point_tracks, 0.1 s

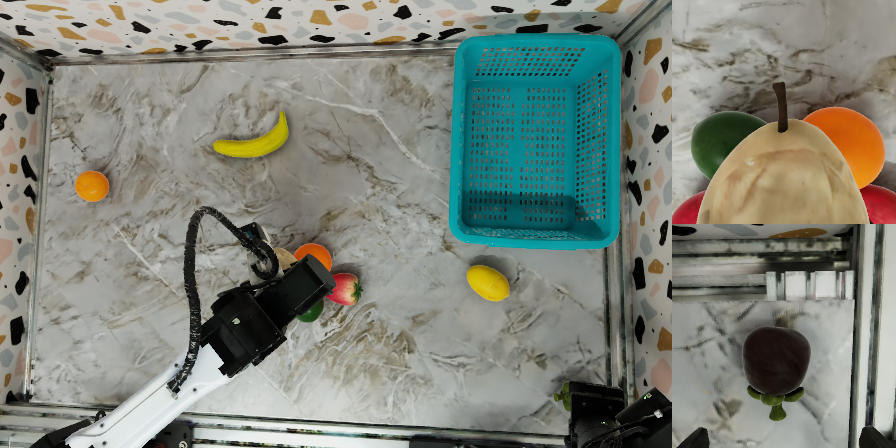R 390 295 686, 40 9 91, -4 100 -8, 77. L -90 92 758, 1 -20 98, 93 -37 -8, 60. Camera 854, -12 -7 -99
0: (601.3, 443.9, 0.577)
1: (589.9, 383.4, 0.690)
2: (589.9, 448.0, 0.683)
10: (273.0, 304.3, 0.641)
11: (305.0, 269.5, 0.755)
12: (261.8, 286.4, 0.762)

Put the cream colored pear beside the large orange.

0: (600.1, 440.0, 0.587)
1: (588.5, 380.8, 0.700)
2: (589.2, 444.8, 0.693)
10: (271.8, 296.9, 0.649)
11: (301.1, 264.8, 0.764)
12: (263.7, 279.4, 0.770)
